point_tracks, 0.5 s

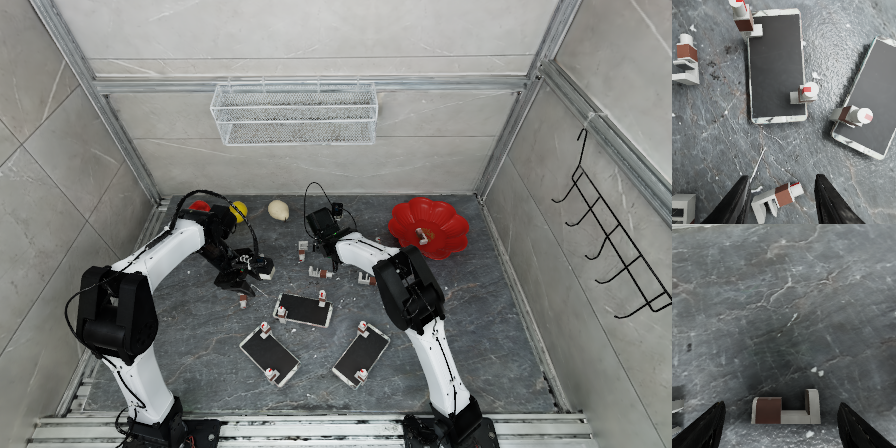R -1 54 1052, 6 -3 100, 99 10 -6, 79. L -212 158 874, 47 65 59, -25 74 -62, 43. Camera 879, 0 -65 -76
0: (333.1, 244.6, 0.932)
1: (320.0, 239.7, 1.055)
2: (351.7, 242.9, 1.049)
10: (223.0, 257.6, 0.803)
11: (248.9, 296.0, 0.854)
12: (258.8, 275.0, 0.894)

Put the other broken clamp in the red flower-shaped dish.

0: (333.2, 248.6, 0.949)
1: (320.6, 244.8, 1.072)
2: (352.2, 247.6, 1.065)
10: (223.0, 257.6, 0.803)
11: (248.9, 295.9, 0.855)
12: (258.8, 274.9, 0.894)
